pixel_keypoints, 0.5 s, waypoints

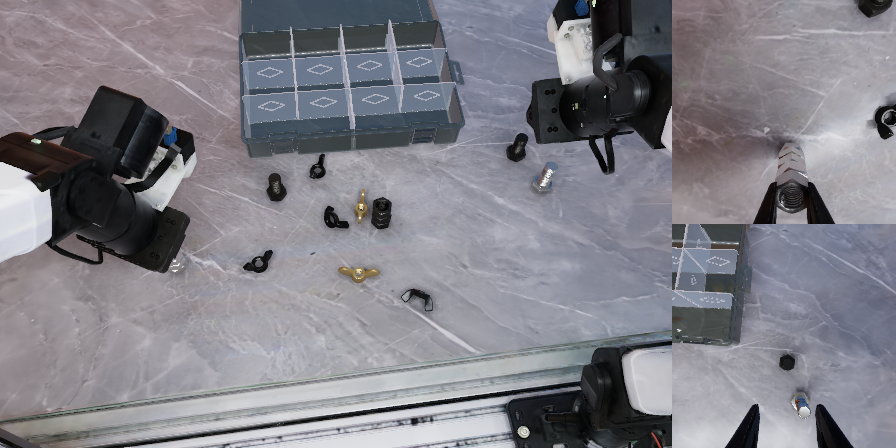R 251 -129 727, -8 -10 99, 99 -12 6, 40. L -201 23 718, 10 24 97, 92 34 -18, 23. Camera 706, 0 -49 -87

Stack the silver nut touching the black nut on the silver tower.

R764322500686340500739331500 L281489496350540494305514499
